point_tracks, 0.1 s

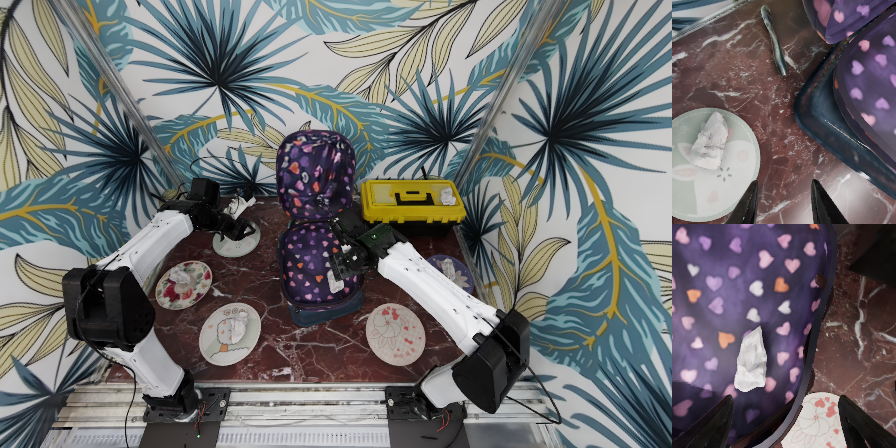R 42 112 691, -10 29 95, 94 -30 18, 79. L -285 15 806, 37 17 91, 81 41 -41, 36. Camera 799, 1 -62 -78
0: (359.3, 257.8, 0.576)
1: (334.5, 270.5, 0.681)
2: (367.6, 258.7, 0.700)
10: (218.2, 221.8, 0.697)
11: (253.9, 232.2, 0.794)
12: (242.3, 225.0, 0.817)

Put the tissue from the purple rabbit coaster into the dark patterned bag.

0: (363.3, 257.2, 0.579)
1: (338.0, 270.1, 0.684)
2: (371.3, 258.7, 0.702)
10: (217.6, 221.8, 0.704)
11: (254.1, 233.1, 0.800)
12: (240.4, 224.3, 0.828)
